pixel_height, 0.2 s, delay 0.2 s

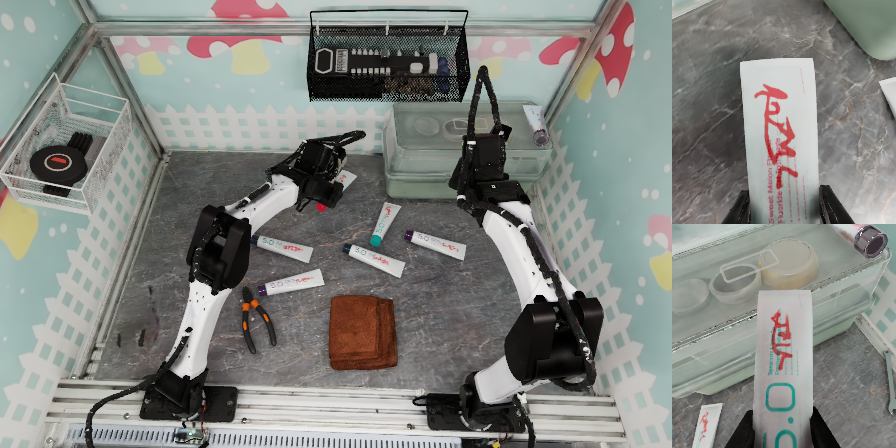R 310 696 604, 28 59 76, 91 9 -41, 29. L -10 891 703, 35 80 49, 84 -3 -54, 33. Camera 970, 0 83 56, 100 0 0

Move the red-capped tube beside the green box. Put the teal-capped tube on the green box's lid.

R488156279500480499489 L342196066500490504487
